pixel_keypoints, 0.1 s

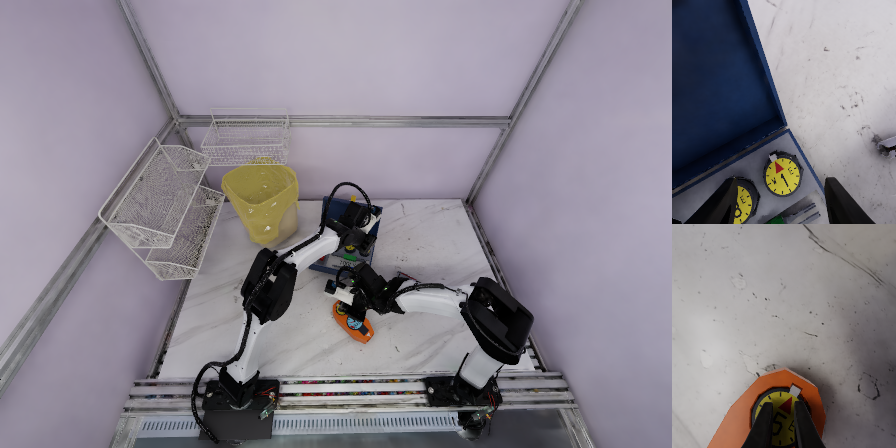R 20 265 887, -56 40 73, 27 -74 61, 13. L 105 52 971, 45 13 88, 71 55 -44, 54. Camera 901, 2 -64 -77

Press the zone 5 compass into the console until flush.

R530614505506631509509621502 L516517500539532498521512502
